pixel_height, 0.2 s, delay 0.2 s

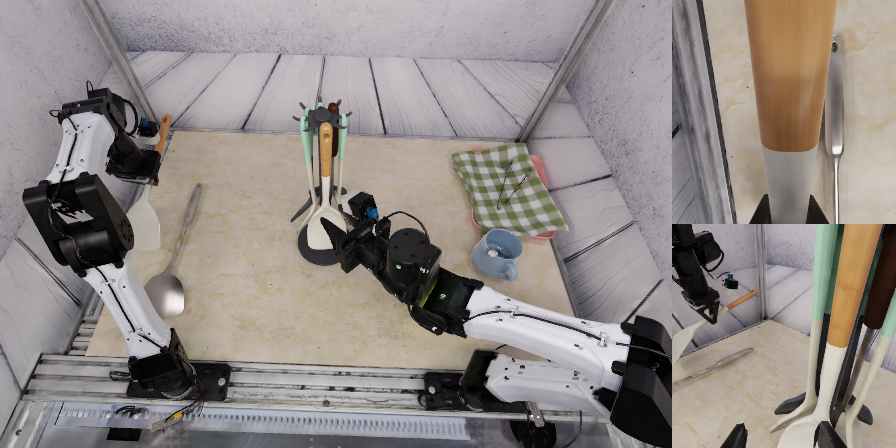R 7 543 378, -64 8 76, 77 -2 64, 35. L -438 685 581, 0 98 22, 100 2 -9, 14. Camera 825, 1 83 56, 100 -2 0

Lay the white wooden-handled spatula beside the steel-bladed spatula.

R332210281505555505501 L154207038457491499486
